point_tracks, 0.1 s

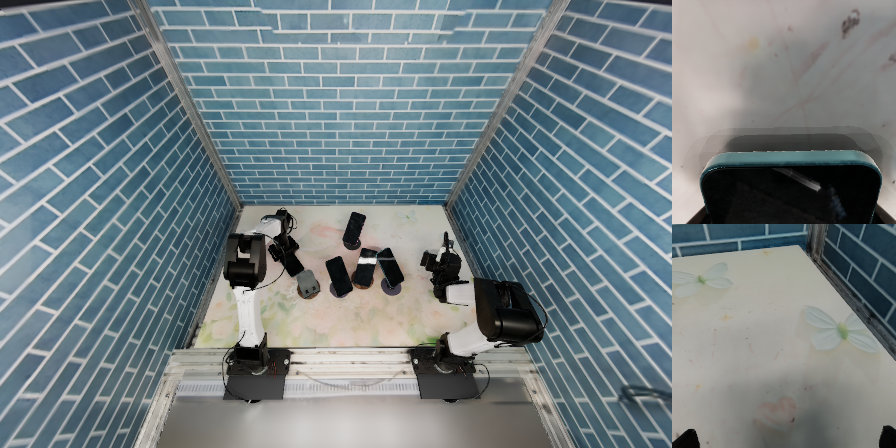R 434 132 920, 30 -39 87, 95 20 -24, 93. L -228 146 994, -2 62 79, 81 -46 37, 71. Camera 871, 0 -64 -77
0: (442.1, 271.8, 0.816)
1: (424.5, 252.3, 0.934)
2: (453.0, 258.4, 0.906)
10: (281.5, 241.4, 0.900)
11: (294.9, 250.9, 1.011)
12: (277.2, 261.0, 0.977)

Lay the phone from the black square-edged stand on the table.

0: (442.1, 271.8, 0.815)
1: (424.5, 252.2, 0.933)
2: (453.0, 258.4, 0.906)
10: (281.5, 241.4, 0.900)
11: (296.8, 249.8, 1.015)
12: (275.2, 262.2, 0.974)
